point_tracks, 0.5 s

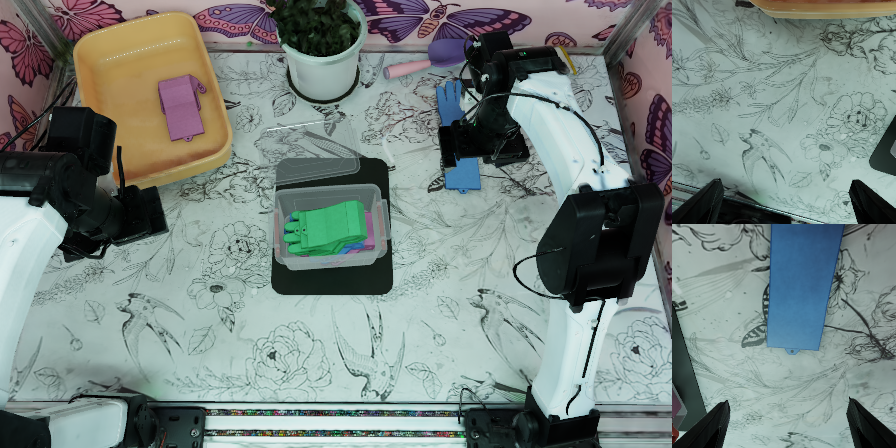R 234 -104 867, -1 37 93, 100 -8 4, 85. L -304 13 737, -6 23 97, 94 -31 13, 91. Camera 864, 1 -38 -93
0: (493.3, 124.8, 0.756)
1: (442.2, 165.7, 0.865)
2: (502.4, 161.2, 0.870)
10: (94.0, 212.4, 0.620)
11: (165.1, 221.3, 0.744)
12: (88.9, 245.2, 0.729)

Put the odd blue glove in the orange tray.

0: (494.5, 123.3, 0.777)
1: (443.8, 161.6, 0.887)
2: (503.9, 162.4, 0.888)
10: (93.8, 212.5, 0.620)
11: (165.1, 221.2, 0.744)
12: (89.0, 245.2, 0.730)
